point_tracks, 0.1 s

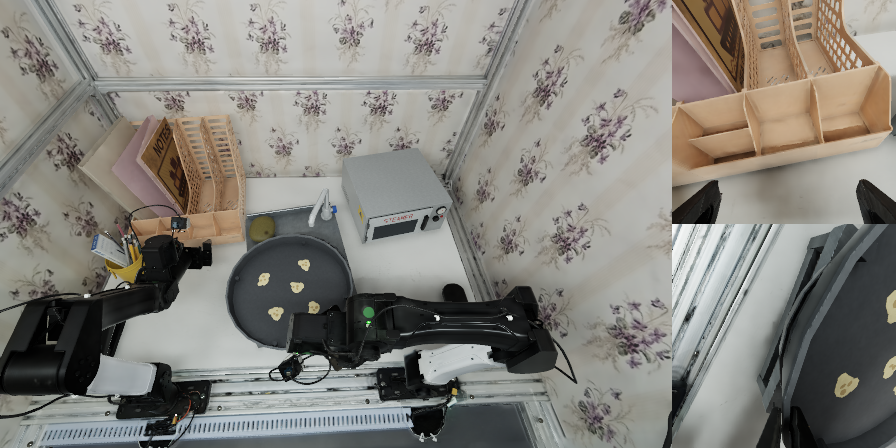R -21 235 649, -25 30 92, -52 -84 13, 5. L -414 53 889, -8 -42 90, 99 6 11, 88. Camera 844, 2 -62 -78
0: (341.4, 338.0, 0.539)
1: (329.0, 341.1, 0.647)
2: (322.9, 330.6, 0.651)
10: (175.9, 265.0, 0.780)
11: (211.6, 243.4, 0.895)
12: (172.6, 241.5, 0.882)

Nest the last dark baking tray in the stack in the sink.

0: (340.9, 329.4, 0.555)
1: (329.2, 333.6, 0.663)
2: (324.3, 325.4, 0.666)
10: (175.9, 265.0, 0.780)
11: (211.5, 243.4, 0.894)
12: (172.5, 241.5, 0.882)
